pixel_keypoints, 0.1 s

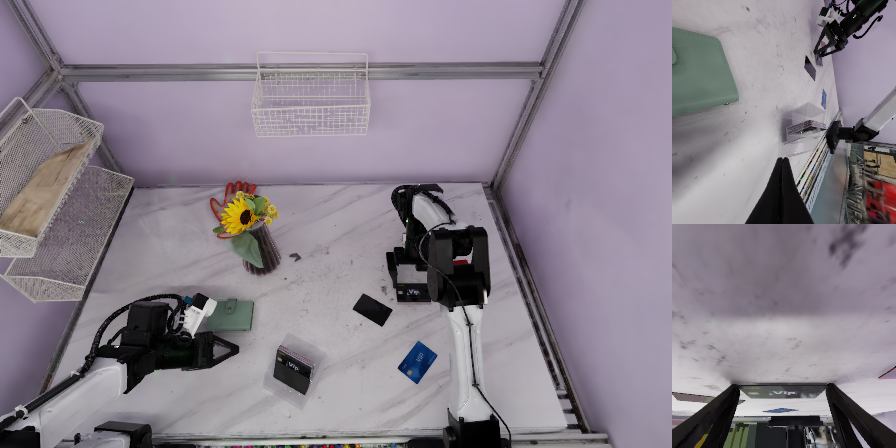R 196 149 995, 0 87 50, 100 0 -1, 85. L -218 264 819, 79 14 60, 60 -33 -72, 0. Camera 882, 0 -63 -78

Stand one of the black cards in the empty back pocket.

R582526493558585493596585493 L338692500
